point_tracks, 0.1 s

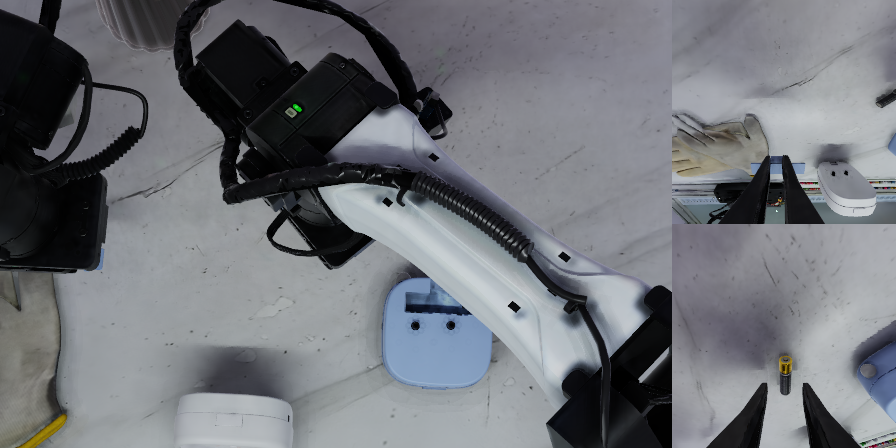R -8 -8 734, 0 20 98, 63 76 -15, 34. L -205 10 652, 0 18 98, 100 5 -1, 15. Camera 753, 0 -19 -98
0: (324.7, 179.7, 0.616)
1: (307.0, 190.6, 0.738)
2: (347.1, 238.8, 0.730)
10: (1.3, 205.3, 0.534)
11: (85.4, 238.4, 0.652)
12: (39.4, 236.1, 0.652)

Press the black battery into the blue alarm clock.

0: (331.5, 184.5, 0.634)
1: (311.6, 192.6, 0.756)
2: (349.9, 238.9, 0.749)
10: (1.6, 205.4, 0.534)
11: (75.9, 238.0, 0.652)
12: (49.4, 236.7, 0.652)
